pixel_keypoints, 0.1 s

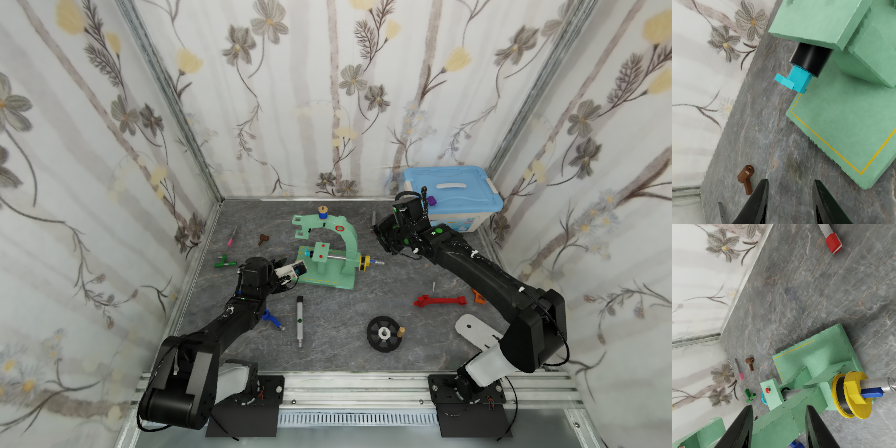R 125 27 838, -43 -3 90, 52 81 28, 35. L -167 135 903, 31 -32 89, 40 90 19, 30. Camera 897, 0 -63 -78

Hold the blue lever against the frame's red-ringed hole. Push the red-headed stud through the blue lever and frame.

R564507533538503537548519529 L430591494450573498444557503
